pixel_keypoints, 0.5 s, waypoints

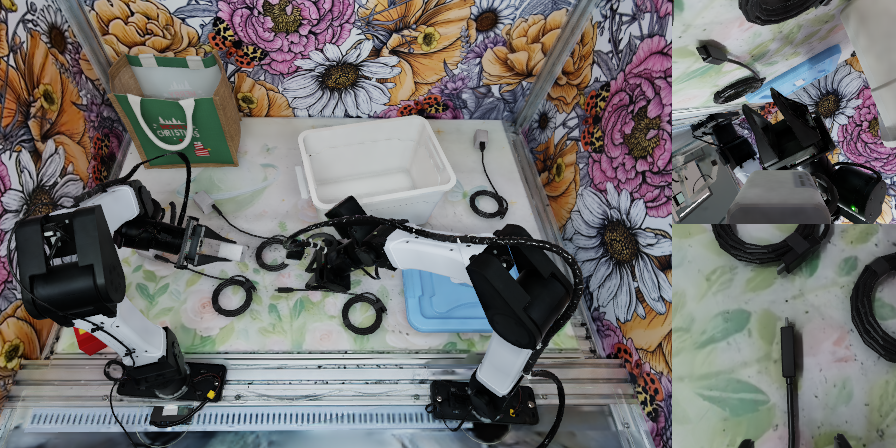R -54 116 857, -67 42 61, -1 -82 57, 33. L -219 54 811, 90 23 37, 20 -97 10, 34. Camera 844, 2 -55 -83

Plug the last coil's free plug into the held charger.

R505555515459600493460562498 L330521500393532498391547502
